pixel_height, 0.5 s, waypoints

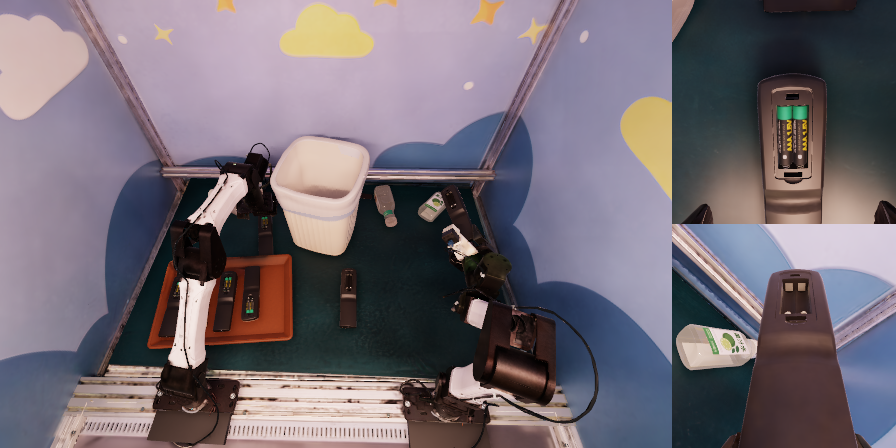R 356 708 507, 8 9 99, 68 -74 1, 48. L -263 805 660, -4 97 23, 99 1 14, 75. Camera 895, -1 79 61, 100 1 0

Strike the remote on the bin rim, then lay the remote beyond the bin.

R485269100470528572456 L260215091500500500501
